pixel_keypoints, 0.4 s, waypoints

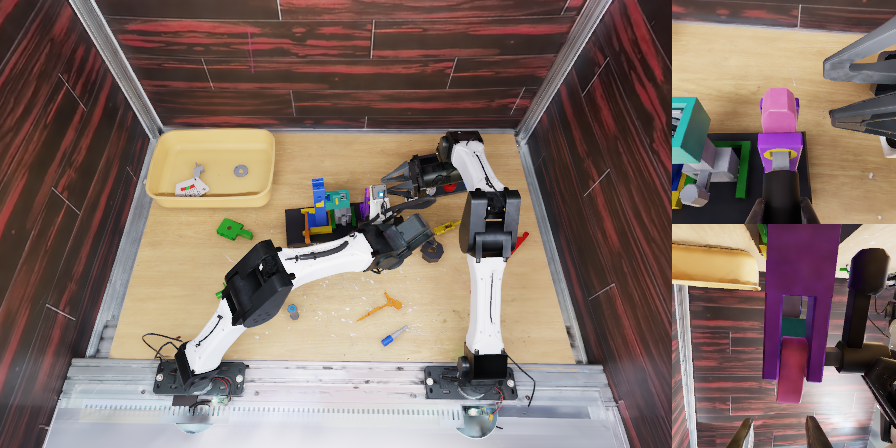R 126 -96 999, -97 20 15, 11 89 -44, 29. L 95 -24 990, -9 -50 86, 99 -11 4, 20. Camera 981, -1 -49 -87

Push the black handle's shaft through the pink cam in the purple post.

R599428495549432495552457492 L549521502544482502532484501
